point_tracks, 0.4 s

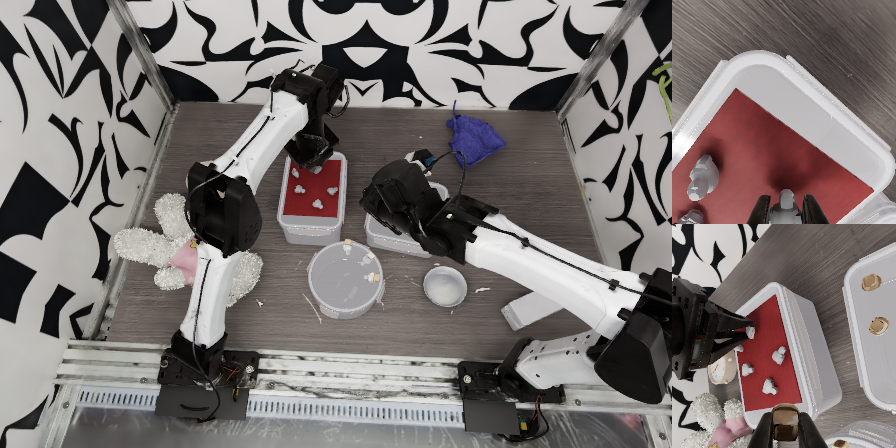R 67 -56 744, -34 -29 89, 71 55 45, 12. L -48 -136 876, 4 37 93, 80 -56 19, 18. Camera 843, -1 -47 -88
0: (401.0, 211.0, 0.637)
1: (364.9, 190.2, 0.737)
2: (376.0, 199.8, 0.751)
10: (309.9, 133.6, 0.765)
11: (321.9, 160.0, 0.880)
12: (308.3, 168.9, 0.873)

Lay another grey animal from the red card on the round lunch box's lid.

0: (401.0, 211.0, 0.637)
1: (367.1, 191.9, 0.740)
2: (374.0, 197.9, 0.748)
10: (320.5, 148.2, 0.704)
11: (357.1, 177.6, 0.790)
12: (351.1, 185.2, 0.790)
